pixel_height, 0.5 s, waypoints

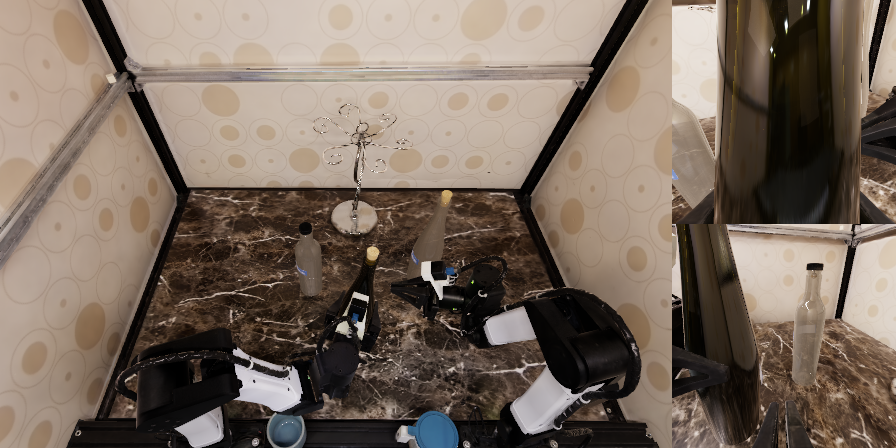R 136 729 408, -98 1 19, 19 -1 98, 7. L 48 722 369, 28 8 95, 95 10 -29, 69. Camera 899, 0 77 63, 100 0 0

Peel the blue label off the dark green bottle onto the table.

R393289169497500501499 L362299207505503488460
